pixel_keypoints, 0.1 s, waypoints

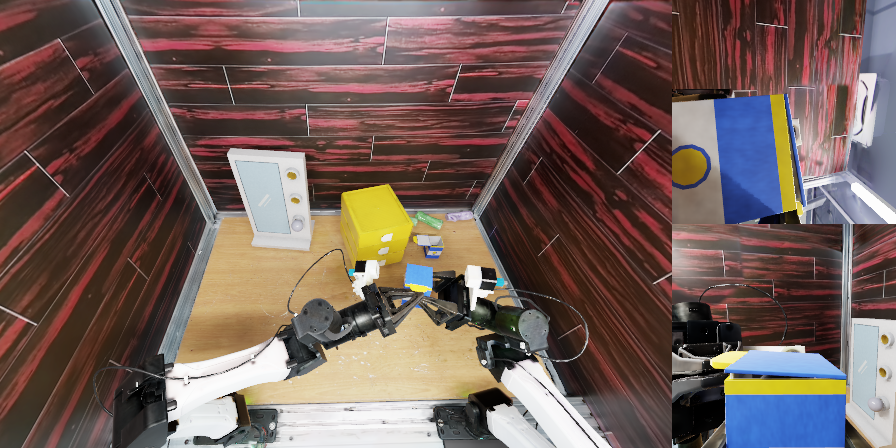R 171 128 556, -92 -38 -5, 25 -70 67, 49. L 149 133 509, 91 -40 -5, -31 -63 -71, 0. Camera 882, 1 -66 -75

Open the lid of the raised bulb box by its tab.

R636627503582615509584576501 L521632483581592487582599487
